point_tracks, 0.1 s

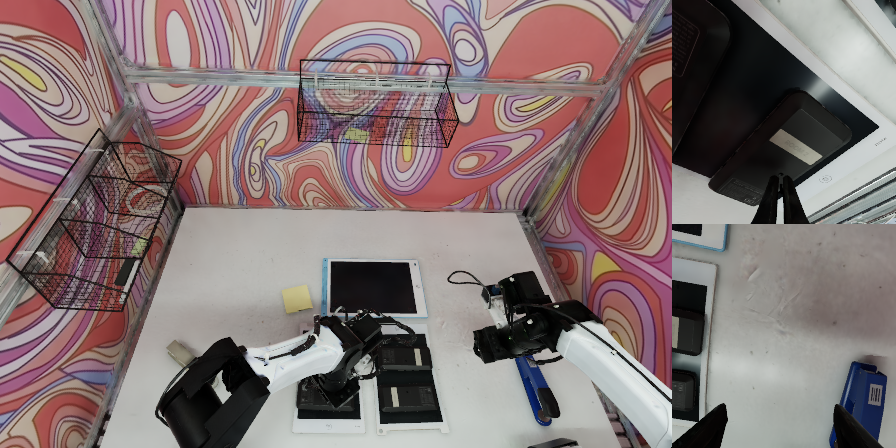R 346 270 813, -7 47 88, 98 -13 15, 75. L -13 369 809, -8 70 71, 62 60 -51, 2. Camera 894, 3 -66 -75
0: (521.6, 335.9, 0.708)
1: (473.8, 351.1, 0.807)
2: (513.5, 343.4, 0.820)
10: (334.0, 370.7, 0.723)
11: (333.0, 397.6, 0.803)
12: (326.8, 389.1, 0.814)

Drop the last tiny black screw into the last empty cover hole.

0: (521.6, 336.0, 0.708)
1: (473.7, 351.2, 0.807)
2: (513.7, 343.5, 0.820)
10: (334.8, 372.1, 0.733)
11: (331.3, 400.1, 0.810)
12: (326.0, 392.4, 0.820)
